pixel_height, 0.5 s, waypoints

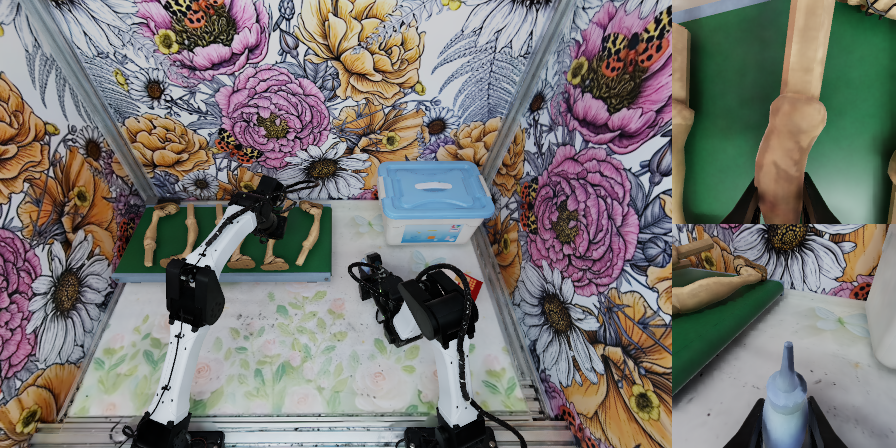R 86 860 556, -34 22 91, 93 -2 36, 29. L -195 807 651, 1 91 40, 98 7 -18, 28. Camera 901, 0 76 65, 100 0 0

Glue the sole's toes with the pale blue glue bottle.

R366266041500502502497 L272233066503496503472
